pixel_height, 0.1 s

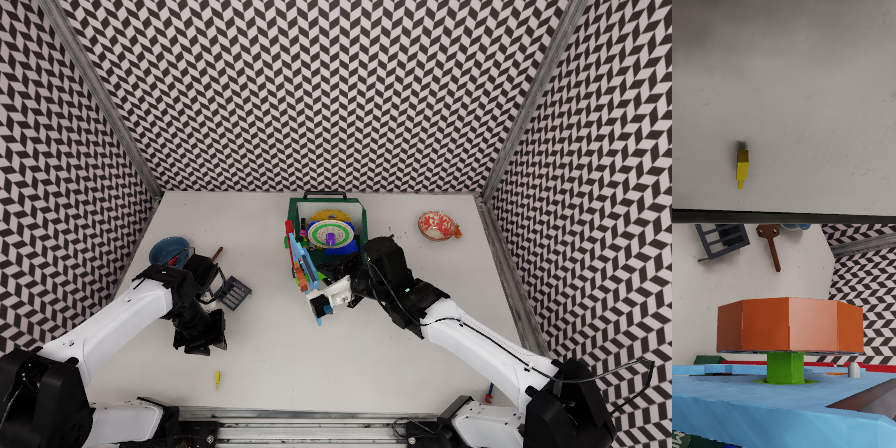R -25 645 395, -76 45 48, -21 -86 46, 20. L -275 780 278, 17 97 -15, 96 -13 26, 33. Camera 870, 0 77 64, 100 0 0

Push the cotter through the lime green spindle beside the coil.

R324273225500500500480 L210355083492499509499
